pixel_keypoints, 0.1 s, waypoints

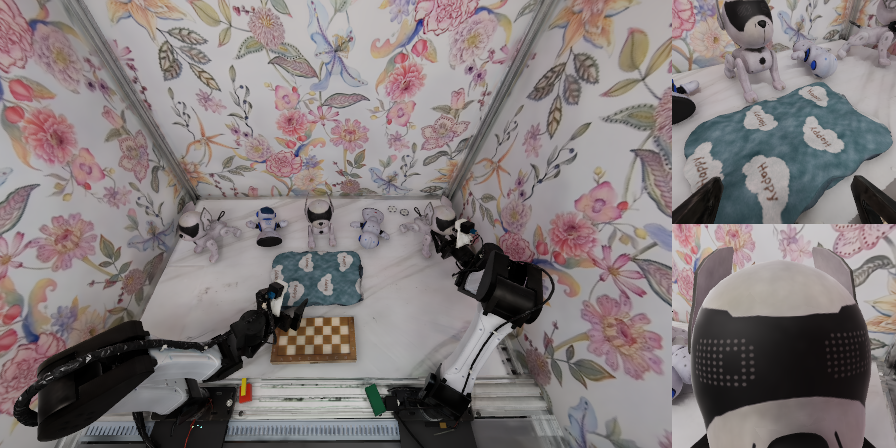R 368 24 870, -42 -69 59, 91 -30 29, 59. L -134 212 737, 45 -46 76, 88 37 -30, 96. Camera 796, 0 -64 -77

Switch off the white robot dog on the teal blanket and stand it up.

R629547497600510503609505490 L428652500473620499439592501
